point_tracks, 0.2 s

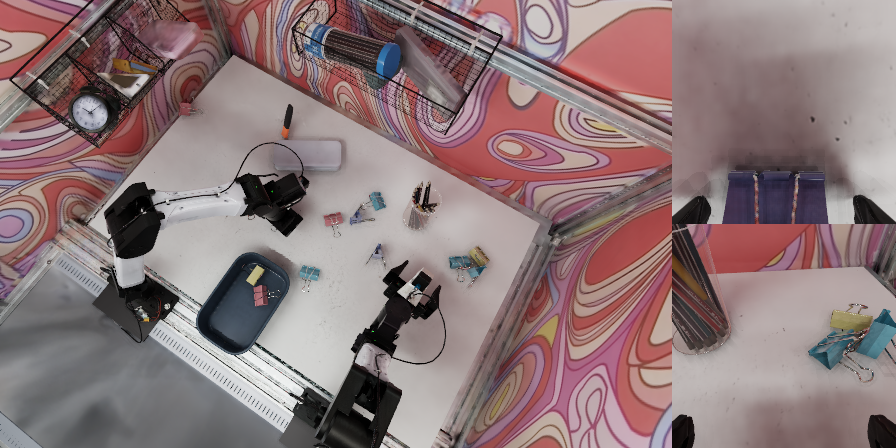R 215 137 969, 60 -59 54, 77 61 -20, 94. L -146 -23 1074, 13 15 98, 73 65 -20, 75. Camera 1037, 0 -30 -95
0: (396.5, 311.5, 0.904)
1: (402.8, 263.9, 0.980)
2: (439.3, 292.2, 0.958)
10: (271.2, 207.7, 0.957)
11: (296.0, 227.1, 1.065)
12: (272.1, 205.1, 1.084)

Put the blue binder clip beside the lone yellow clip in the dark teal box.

0: (396.5, 311.5, 0.904)
1: (402.8, 263.8, 0.980)
2: (439.3, 292.2, 0.958)
10: (270.8, 207.7, 0.957)
11: (290.8, 222.3, 1.069)
12: (276.8, 209.7, 1.080)
